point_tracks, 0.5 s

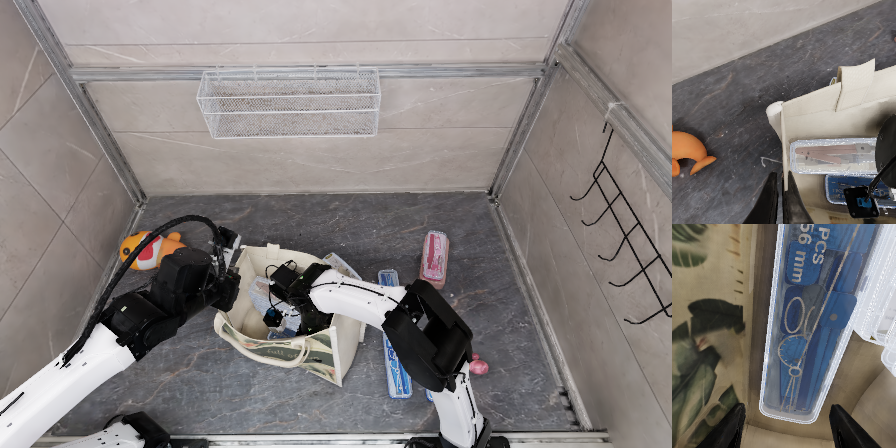R -47 282 859, -3 72 70, 30 -66 69, 62. L -212 99 771, 24 -19 95, 91 38 -15, 3. Camera 886, -1 -65 -76
0: (314.9, 318.9, 0.776)
1: (309.0, 363.8, 0.831)
2: (321.2, 332.0, 0.888)
10: (198.0, 293.7, 0.657)
11: (237.2, 274.4, 0.769)
12: (227.6, 270.0, 0.773)

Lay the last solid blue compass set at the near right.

0: (315.2, 323.0, 0.785)
1: (310.0, 365.8, 0.843)
2: (321.8, 334.0, 0.898)
10: (198.0, 293.8, 0.657)
11: (236.7, 274.2, 0.769)
12: (228.2, 270.4, 0.772)
